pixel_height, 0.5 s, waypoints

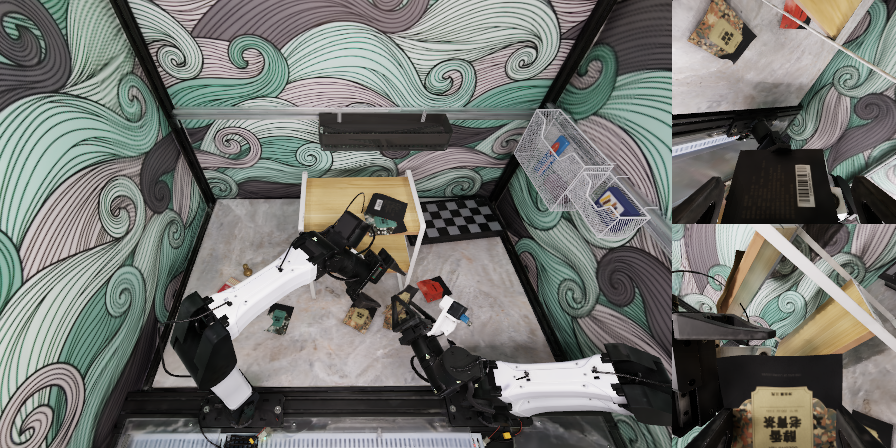R 157 657 315, -34 -2 94, 59 77 23, 67. L 124 647 348, 76 64 -9, 59 -62 52, 92. Camera 890, 0 76 64, 100 0 0

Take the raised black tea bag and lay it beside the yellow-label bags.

R391316166471487463495 L353284300528472512501
